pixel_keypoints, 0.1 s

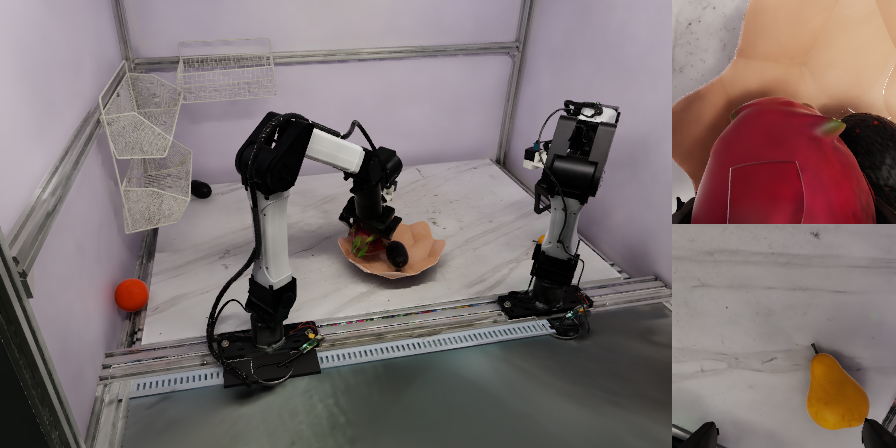R 508 -51 1243, -22 65 73, 77 -34 53, 80. L 85 23 1250, 11 60 79, 85 36 -39, 87. Camera 742, 0 -86 -51

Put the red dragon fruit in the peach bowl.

R754415511713482504731457513 L531470500555531498513505500
